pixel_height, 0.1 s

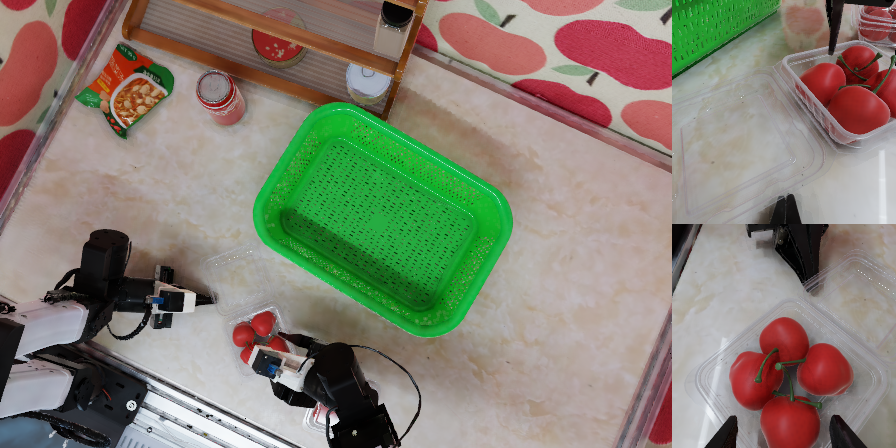R -97 923 -122, -71 63 31, 40 0 92, 56. L -221 954 -36, 91 41 -8, -9 -1 -100, 0. Camera 966, 0 100 10, 100 0 0

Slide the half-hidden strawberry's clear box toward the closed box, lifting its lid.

R284355030496501498499 L209297011501497503500
